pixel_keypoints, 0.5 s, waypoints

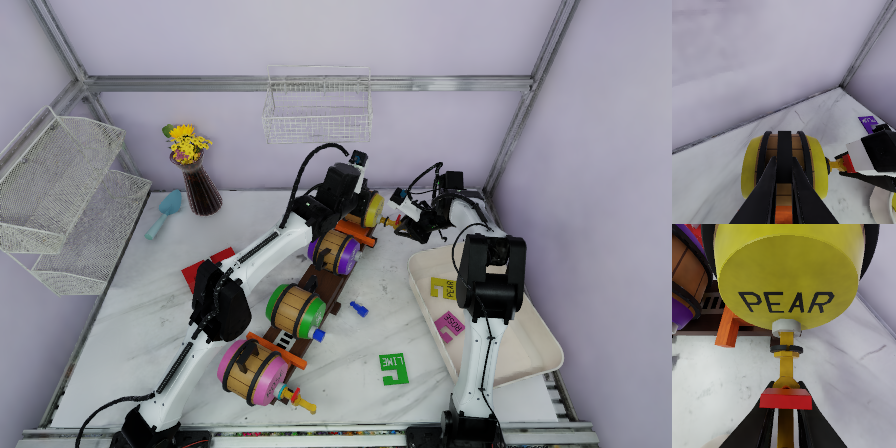R 177 12 1013, -60 21 77, 45 -71 55, 19. L 60 -87 949, 39 -31 87, 90 34 -28, 14. Camera 884, 0 -64 -77

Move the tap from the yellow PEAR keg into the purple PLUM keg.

R607499509572519517575512507 L496471533510459542503455534
